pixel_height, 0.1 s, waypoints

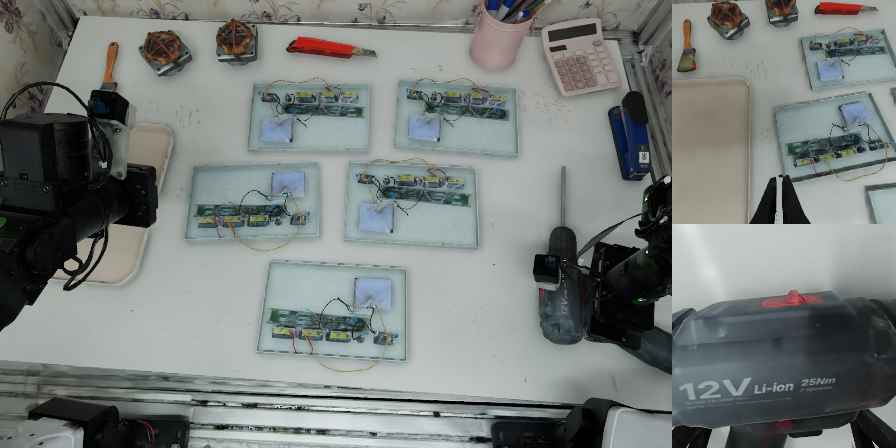R 366 683 186, 0 100 1, 29 -1 96, 94. L -258 540 319, 10 72 69, 99 0 -14, 3. Camera 718, -1 91 42, 100 1 0

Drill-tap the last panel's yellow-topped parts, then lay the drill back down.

R613295084498500501501 L145178178500500500501
